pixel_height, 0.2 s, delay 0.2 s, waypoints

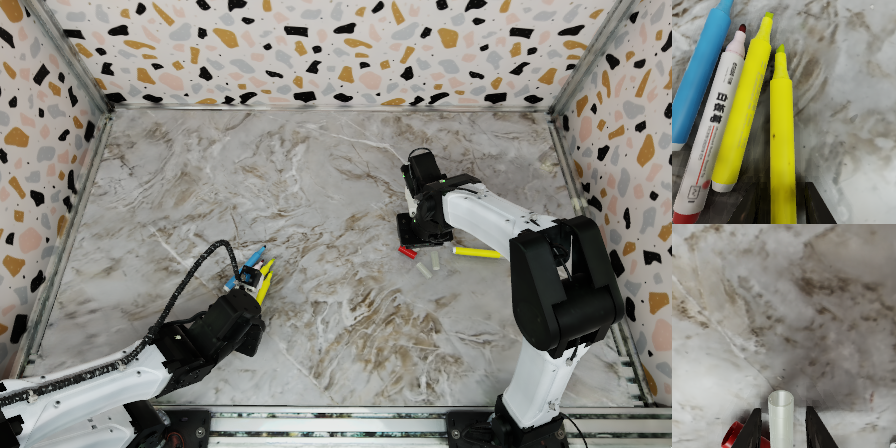R 172 802 395, -3 98 17, 99 1 11, 29. L -162 803 232, 19 82 53, 94 0 -34, 28. Camera 819, 0 88 47, 100 0 0

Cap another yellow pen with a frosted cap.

R416240018500499500471 L251316017501499499472
